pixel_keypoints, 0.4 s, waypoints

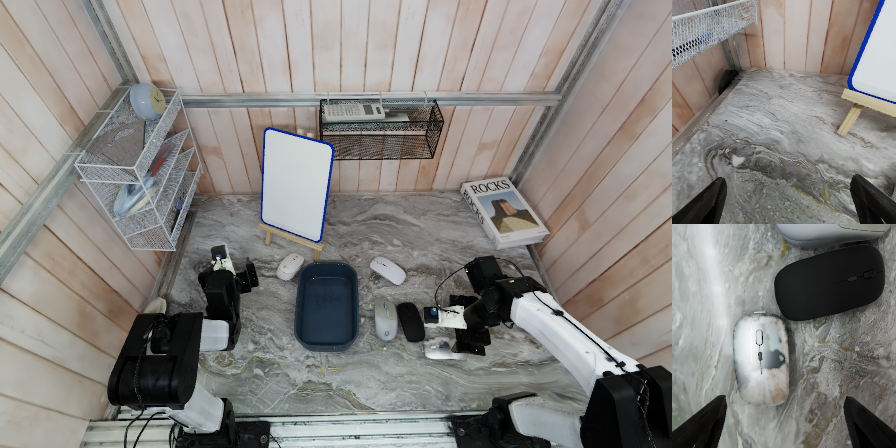R 288 262 819, -23 56 80, 7 -81 59, 83. L -289 112 916, -22 -51 83, 97 -17 15, 90. Camera 881, 0 -63 -77

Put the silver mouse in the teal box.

R647640484625700479616641481 L393606500
